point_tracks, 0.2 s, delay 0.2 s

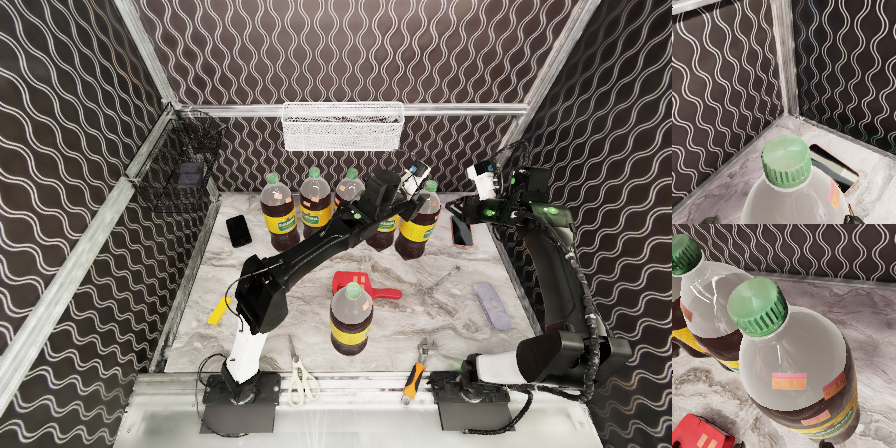R 317 -49 746, -48 -17 86, 88 -10 47, 33. L 220 -89 750, 74 -36 57, 63 66 -41, 56. Camera 884, 0 -62 -78
0: (498.3, 211.6, 0.642)
1: (447.5, 206.3, 0.733)
2: (461.2, 205.0, 0.758)
10: (389.4, 205.2, 0.682)
11: (428.4, 199.7, 0.735)
12: (407.3, 182.6, 0.766)

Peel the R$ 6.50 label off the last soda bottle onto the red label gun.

0: (497.4, 212.2, 0.646)
1: (446.9, 207.3, 0.737)
2: (460.6, 206.0, 0.762)
10: (389.6, 205.4, 0.682)
11: (428.5, 200.5, 0.735)
12: (407.3, 183.2, 0.766)
